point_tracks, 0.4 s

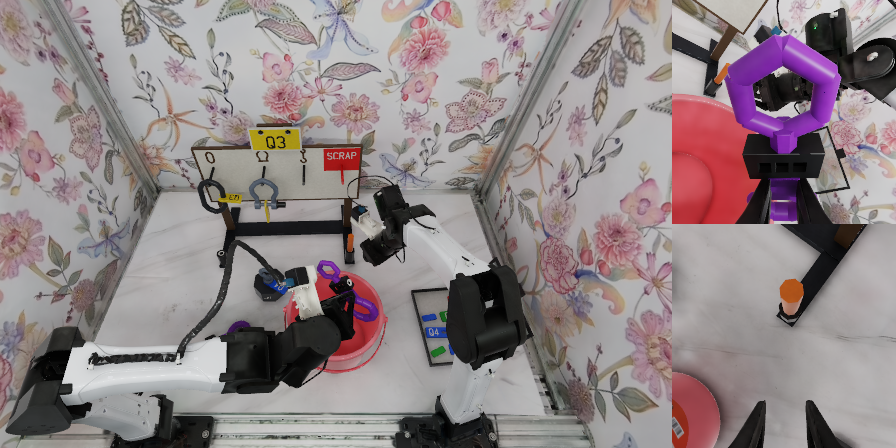R 92 80 908, -28 36 89, 78 -45 43, 29. L 19 144 670, 49 -41 77, 70 -34 -63, 20. Camera 880, 1 -64 -77
0: (390.3, 239.9, 0.801)
1: (364.2, 259.3, 0.898)
2: (378.1, 250.1, 0.918)
10: (311.9, 340.6, 0.578)
11: (353.2, 296.5, 0.658)
12: (338.4, 300.9, 0.683)

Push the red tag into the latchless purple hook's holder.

0: (396.2, 246.4, 0.786)
1: (374.8, 255.3, 0.900)
2: (392.5, 251.3, 0.907)
10: (311.8, 340.6, 0.578)
11: (349.4, 297.6, 0.664)
12: (341.9, 299.8, 0.676)
